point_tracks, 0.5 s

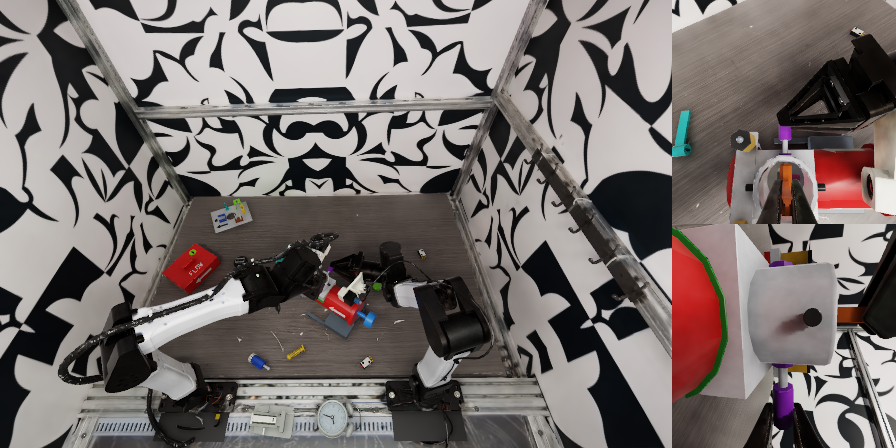R -3 129 893, -94 -8 32, -18 -70 -69, 12. L -47 139 816, 39 -1 92, 83 43 -35, 6. Camera 921, -2 -62 -78
0: (373.9, 271.8, 0.854)
1: (335.9, 269.7, 0.904)
2: (334.0, 263.3, 0.882)
10: (296.9, 282.9, 0.706)
11: (322.9, 276.5, 0.812)
12: (315.4, 272.0, 0.821)

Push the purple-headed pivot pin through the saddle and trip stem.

0: (372.8, 273.6, 0.852)
1: (334.2, 270.5, 0.897)
2: (333.0, 266.6, 0.883)
10: (296.9, 282.9, 0.706)
11: (322.1, 276.1, 0.813)
12: (316.3, 272.5, 0.820)
